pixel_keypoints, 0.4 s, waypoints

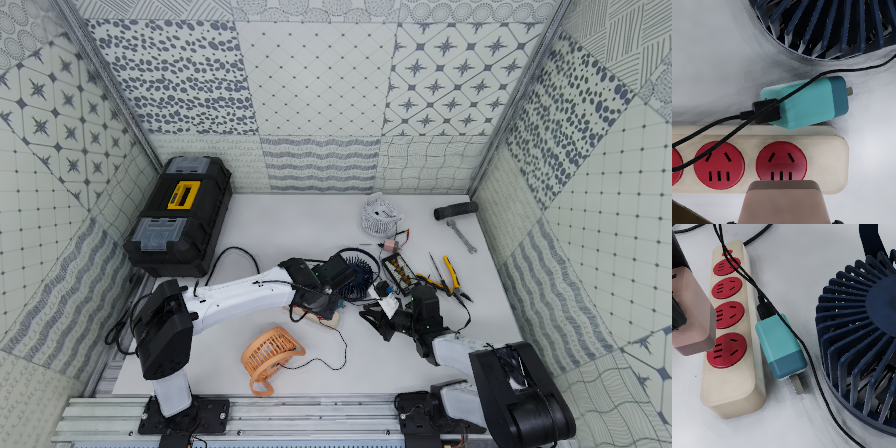R 81 241 848, -80 -6 59, 54 -49 68, 18. L -39 218 825, 9 40 91, 91 33 -23, 40. Camera 884, 0 -62 -78

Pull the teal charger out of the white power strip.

R561646527521637540526624528 L479609500489624506483619494
